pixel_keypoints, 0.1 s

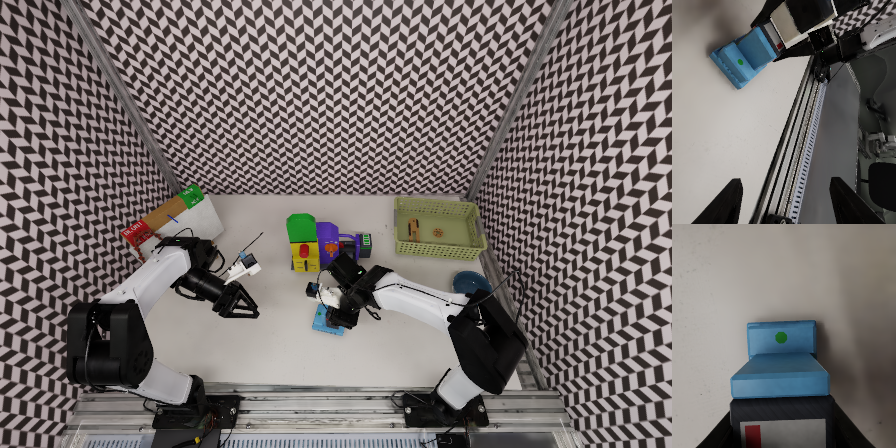R 3 247 836, -35 52 78, 25 -75 61, 54. L -205 212 742, 79 54 27, 32 1 -95, 60. Camera 878, 0 -63 -78

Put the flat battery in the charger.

R518610491498647495504614489 L374593500419636495417620504
